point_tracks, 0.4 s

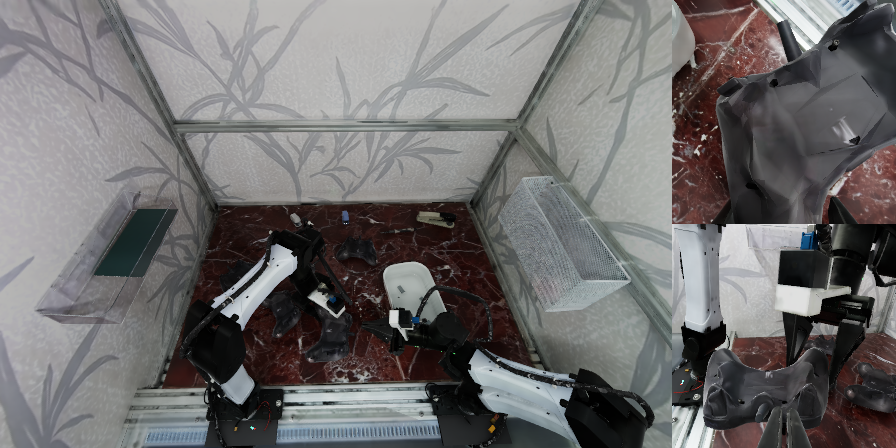R 77 256 690, -99 -14 8, 16 -80 58, 2. L -32 235 752, 41 79 45, -66 60 -45, 52. Camera 912, 0 -62 -79
0: (415.1, 334.3, 0.680)
1: (366.4, 330.5, 0.683)
2: (367.2, 321.7, 0.696)
10: (304.1, 279.3, 0.697)
11: (315.2, 320.0, 0.735)
12: (333.0, 300.6, 0.768)

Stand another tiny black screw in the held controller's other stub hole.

0: (411.7, 332.6, 0.679)
1: (363.1, 327.0, 0.680)
2: (364.1, 318.9, 0.692)
10: (304.0, 279.3, 0.697)
11: (320.3, 314.4, 0.745)
12: (328.0, 306.0, 0.759)
